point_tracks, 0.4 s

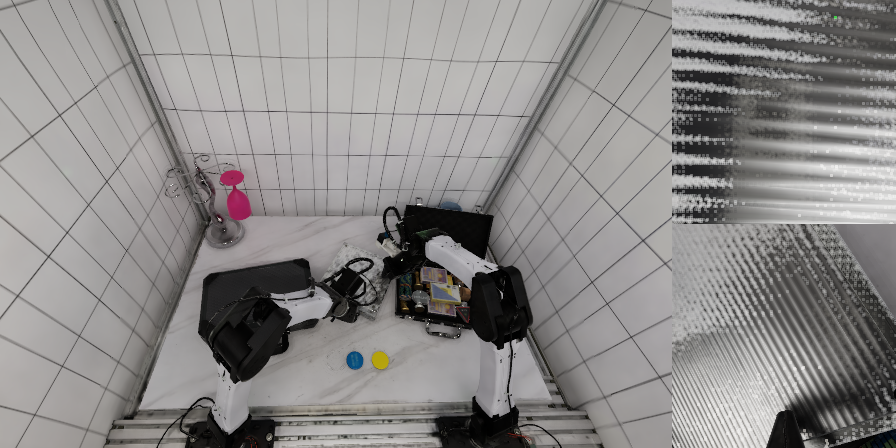R 160 167 940, -44 53 73, 80 -13 58, 0. L 25 275 919, 18 36 91, 93 24 -28, 27. Camera 877, 2 -68 -73
0: (407.5, 258.8, 0.853)
1: (382.8, 275.7, 0.934)
2: (387.1, 274.3, 0.946)
10: (337.3, 305.8, 0.810)
11: (350.9, 312.1, 0.913)
12: (337.1, 307.3, 0.926)

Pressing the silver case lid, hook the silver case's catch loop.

0: (406.9, 264.7, 0.864)
1: (384.4, 283.9, 0.941)
2: (388.8, 282.5, 0.953)
10: (336.4, 305.2, 0.807)
11: (350.5, 311.3, 0.910)
12: (336.5, 306.5, 0.924)
